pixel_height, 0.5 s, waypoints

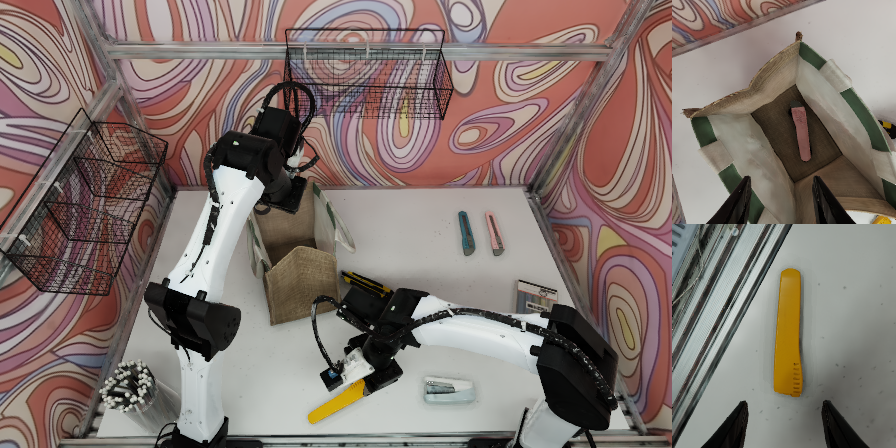R 51 806 249, -27 94 -21, -50 4 86, 55. L -106 588 543, 5 89 45, 95 9 -29, 43. Camera 888, 0 77 63, 100 0 0

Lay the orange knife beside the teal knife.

R352384078506504498501 L285200300500500500501
